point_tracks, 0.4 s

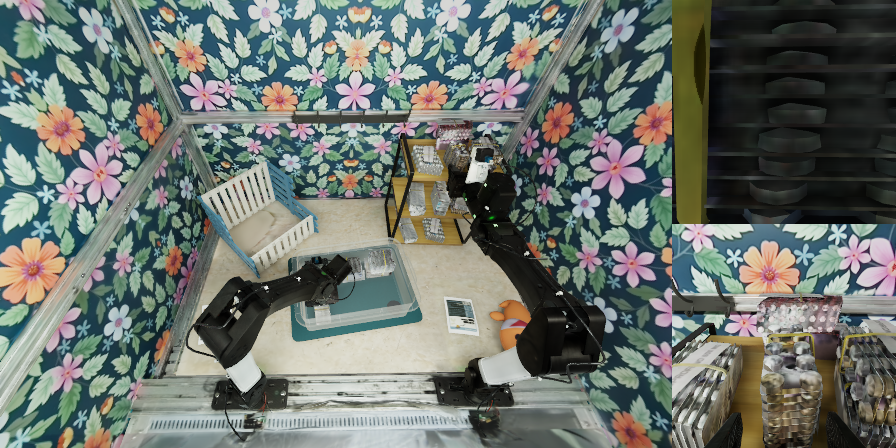R 355 -161 782, -4 -76 65, 100 -3 2, 52. L -51 240 903, -7 37 93, 99 -11 12, 41. Camera 885, 0 -63 -77
0: (475.9, 197.1, 0.705)
1: (447.9, 168.0, 0.781)
2: (473.0, 167.3, 0.783)
10: (321.3, 291.9, 0.791)
11: (329.6, 295.5, 0.906)
12: (311.2, 298.3, 0.899)

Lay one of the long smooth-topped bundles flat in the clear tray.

0: (473.8, 191.3, 0.716)
1: (447.9, 162.6, 0.791)
2: (469.9, 161.9, 0.792)
10: (321.9, 291.7, 0.795)
11: (329.0, 294.9, 0.909)
12: (314.1, 297.3, 0.904)
